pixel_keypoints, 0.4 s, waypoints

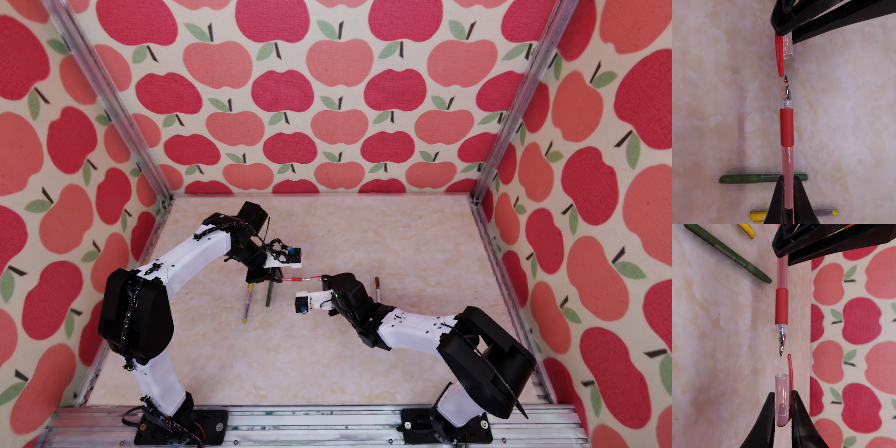R -28 152 875, -45 -29 84, -3 -94 -34, 14. L -155 146 880, 45 58 68, -1 77 -64, 8. Camera 886, -1 -64 -77

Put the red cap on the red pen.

R510618506490590504490581510 L417547506443587507444577501
